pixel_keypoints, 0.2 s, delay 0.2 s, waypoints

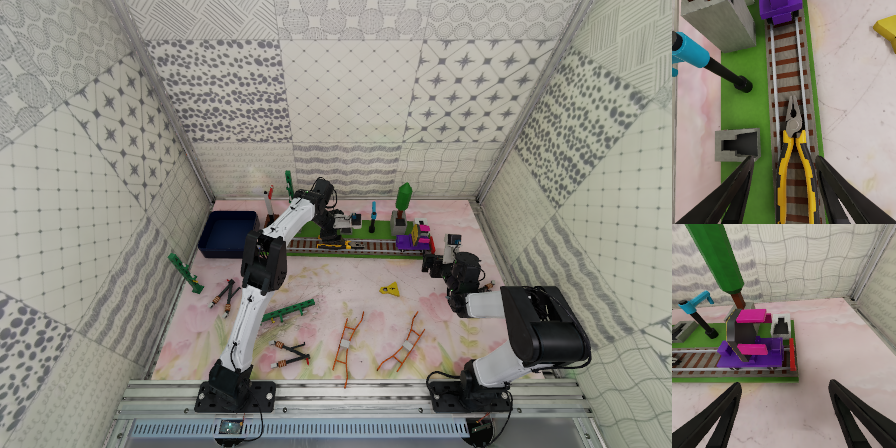R 342 99 938, -2 -45 89, 100 3 4, 92. L 23 38 1014, 53 46 71, -10 87 -49, 64. Camera 878, 0 -64 -76

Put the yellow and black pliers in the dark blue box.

R616577500 L487495499504535498506508496
